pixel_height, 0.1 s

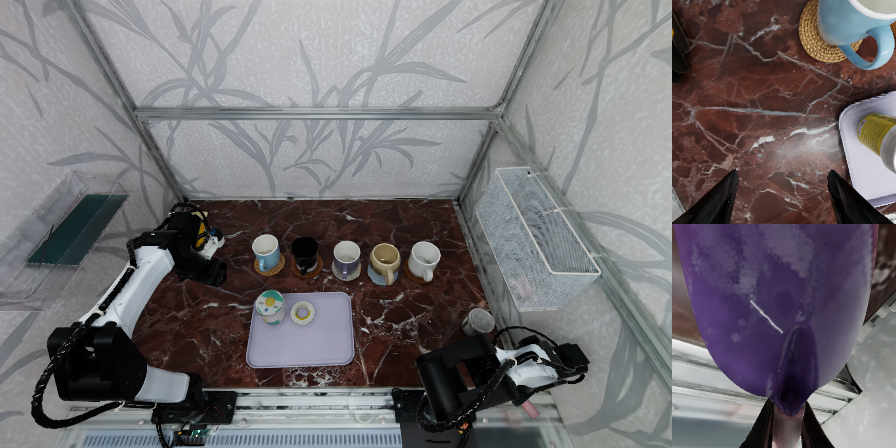R 451 845 155, 21 98 -1, 84 -18 51, 21. L -353 732 415, 6 97 24, 97 0 -25, 71. Camera 883, 0 77 64, 100 0 0

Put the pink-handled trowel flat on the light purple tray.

R521384084500500500494 L212276151500500500499
